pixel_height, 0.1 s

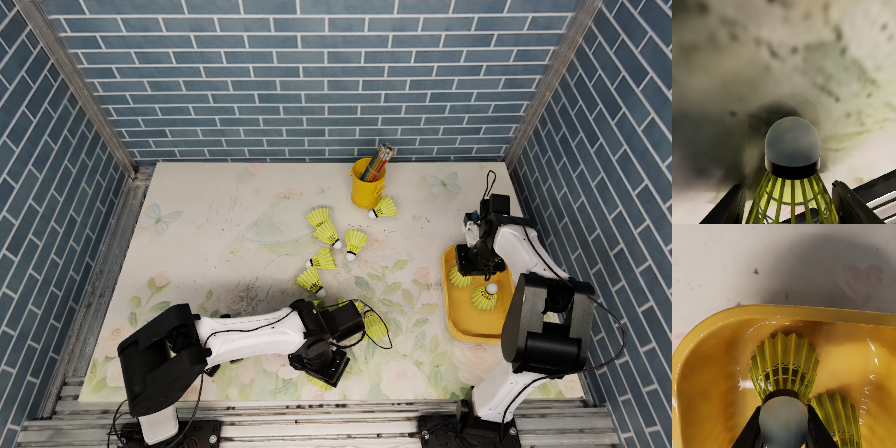R 331 859 462, 0 98 18, 100 -1 2, 25. L -19 903 230, 11 99 -10, 88 -15 -45, 59. Camera 926, 1 82 57, 100 -1 0

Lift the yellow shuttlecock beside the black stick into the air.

R468270066501500500493 L325372025500500499487
